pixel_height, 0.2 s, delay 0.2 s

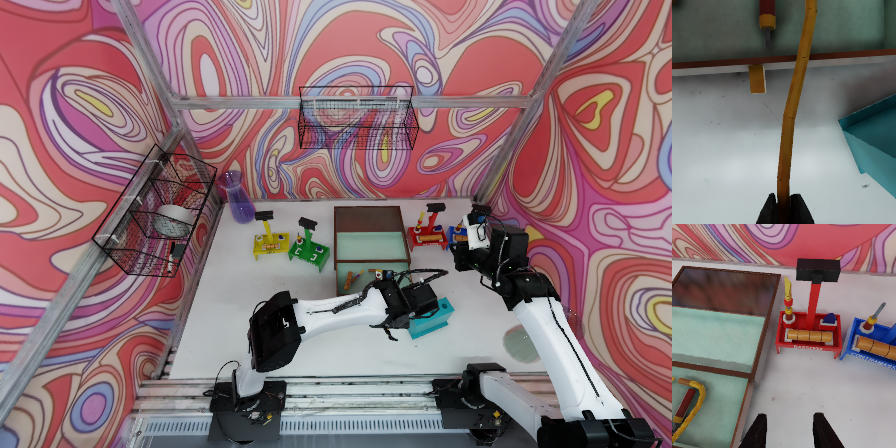R 333 634 445, -15 57 81, 99 3 16, 27. L 135 776 302, 5 94 34, 100 -4 -6, 6. Camera 885, -1 77 64, 100 1 0

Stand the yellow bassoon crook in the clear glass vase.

R451242300482504530501 L387307159505504493494
